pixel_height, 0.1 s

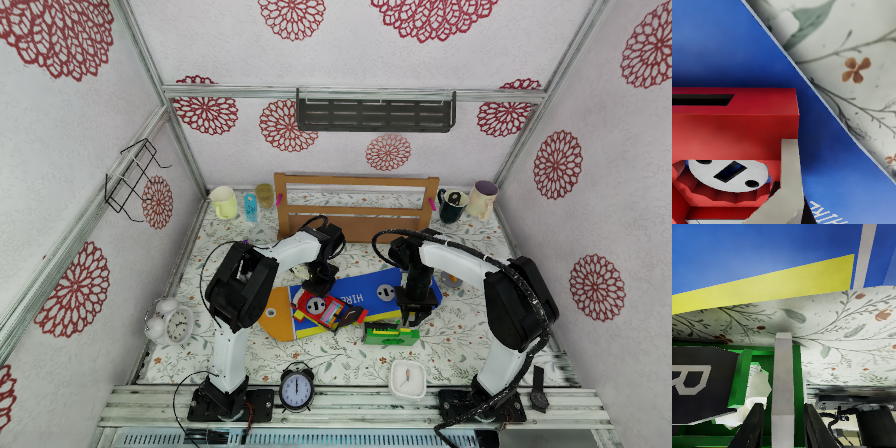R 209 795 330, -3 92 -40, 100 2 -3, 29. L -25 843 433, 12 99 -8, 54 0 84, 6. Camera 876, 1 77 64, 100 -1 0

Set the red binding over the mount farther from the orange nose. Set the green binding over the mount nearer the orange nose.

R411320081500500500471 L325293037500500500494
